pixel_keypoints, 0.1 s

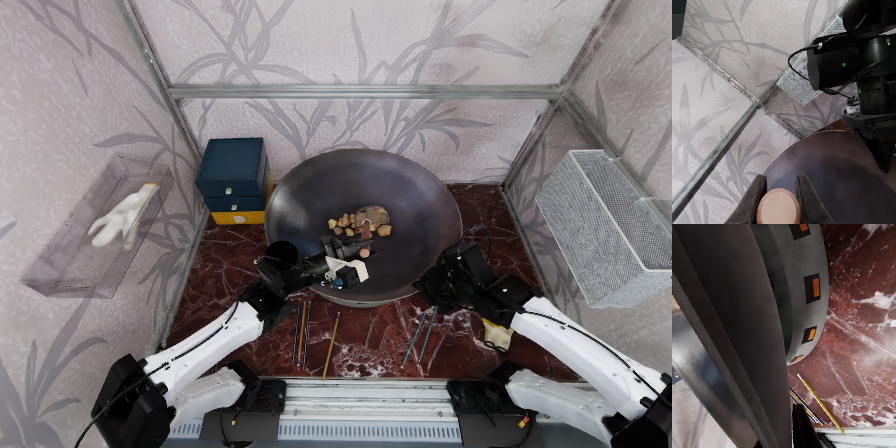R 206 160 777, -45 13 88, 36 93 5, 6. L 69 51 637, 93 -34 14, 30 93 23, 19. Camera 881, -1 -60 -80

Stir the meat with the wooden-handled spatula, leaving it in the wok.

R618598500580589500582599500 L478563498534538497530526505
